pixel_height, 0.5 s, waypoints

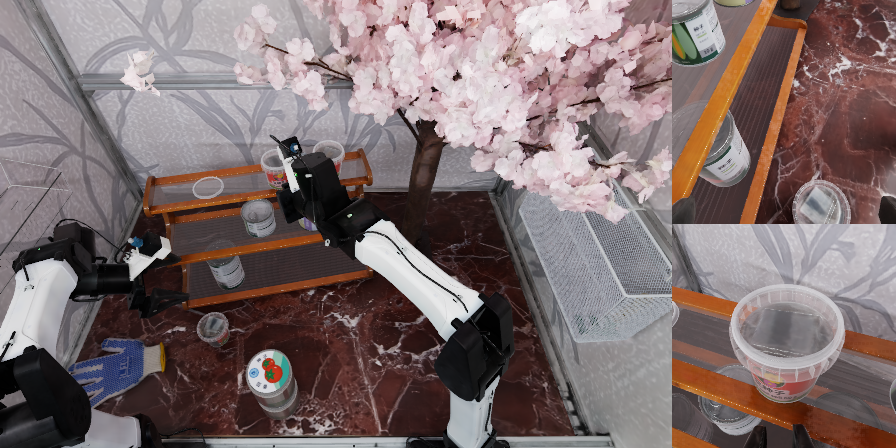R -96 553 553, -46 42 78, 86 -1 51, 16. L -327 667 406, 76 54 35, 42 0 -91, 93. Camera 887, 0 77 63, 100 0 0

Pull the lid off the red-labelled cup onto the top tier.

R290188332500500500490 L177278220500500500501
